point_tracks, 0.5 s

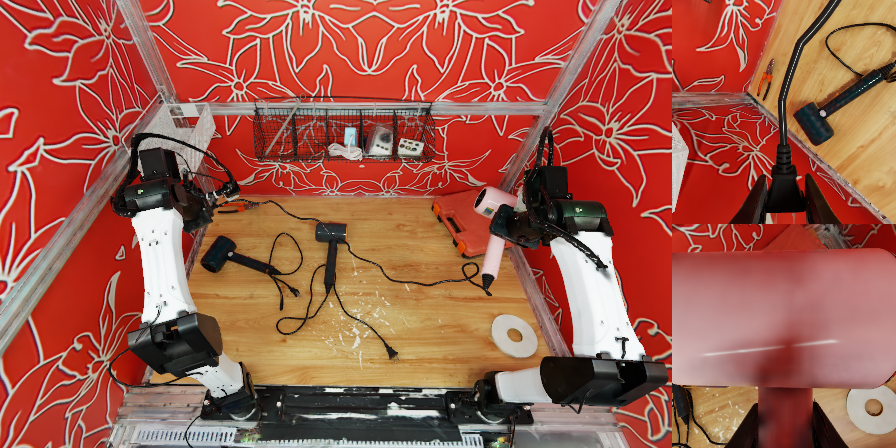R 397 14 739, 6 10 99, 90 43 -10, 33. L -325 -34 758, -3 4 100, 43 90 -2, 27. Camera 889, -1 -65 -76
0: (528.0, 224.7, 0.620)
1: (489.8, 224.9, 0.742)
2: (510.8, 234.5, 0.737)
10: (181.8, 205.6, 0.638)
11: (208.8, 218.7, 0.757)
12: (200.9, 201.7, 0.758)

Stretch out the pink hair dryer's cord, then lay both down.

0: (538.5, 224.0, 0.603)
1: (501.7, 226.2, 0.723)
2: (509.7, 229.5, 0.723)
10: (179.2, 206.3, 0.648)
11: (206.1, 216.0, 0.767)
12: (203.1, 208.8, 0.768)
